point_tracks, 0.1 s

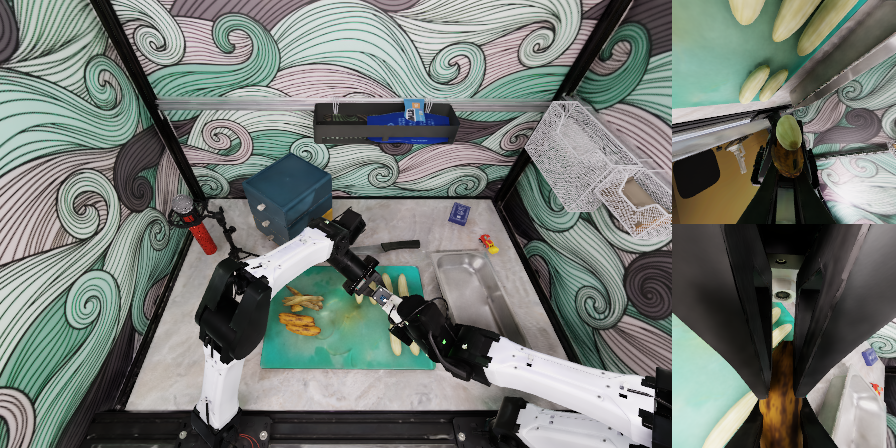R 150 201 722, -24 -17 96, 64 -77 3, 25. L 117 173 698, 73 66 17, 66 -75 8, 15. Camera 799, 0 -65 -76
0: (421.5, 329.3, 0.607)
1: (390.4, 311.7, 0.721)
2: (401.8, 297.6, 0.722)
10: (348.4, 264.1, 0.678)
11: (389.3, 290.2, 0.699)
12: (380.0, 301.3, 0.696)

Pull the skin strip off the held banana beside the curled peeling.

0: (430.6, 337.1, 0.603)
1: (397.7, 317.9, 0.716)
2: (408.9, 304.1, 0.718)
10: (342.0, 258.9, 0.676)
11: (383.1, 285.3, 0.697)
12: (374.2, 296.0, 0.695)
